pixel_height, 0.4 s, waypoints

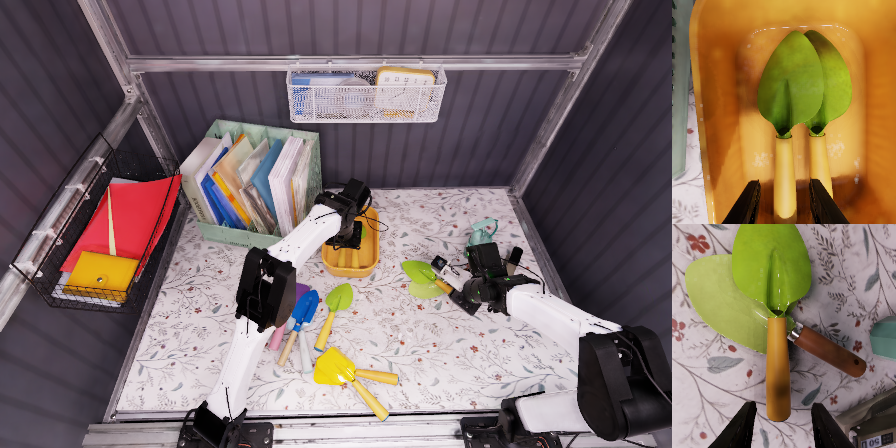R 321 818 438, -2 88 47, 64 -35 68, 38. L 16 799 589, 3 94 35, 99 1 -11, 34. Camera 883, 0 78 63, 100 1 0

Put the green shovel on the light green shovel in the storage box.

R455291031499498501501 L326262124509507497501
